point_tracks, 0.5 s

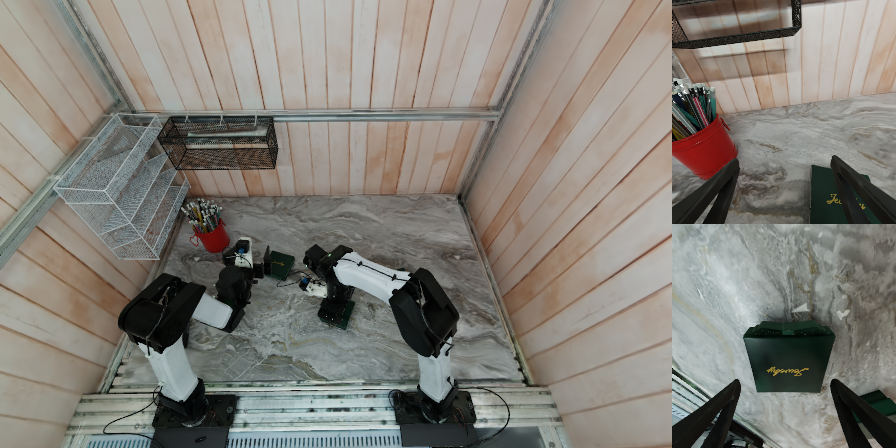R 9 247 894, 4 65 76, 38 -72 59, 93. L -266 78 961, 4 -71 70, 99 9 4, 93. Camera 913, -1 -63 -78
0: (337.6, 287.9, 0.802)
1: (331.5, 325.0, 0.860)
2: (345.9, 291.3, 0.927)
10: (242.8, 280.2, 0.877)
11: (270.3, 250.0, 0.964)
12: (234.4, 246.9, 0.959)

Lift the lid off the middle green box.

0: (337.5, 287.4, 0.808)
1: (331.1, 324.0, 0.867)
2: (345.2, 290.4, 0.934)
10: (242.8, 280.2, 0.877)
11: (270.3, 250.1, 0.964)
12: (234.4, 246.9, 0.959)
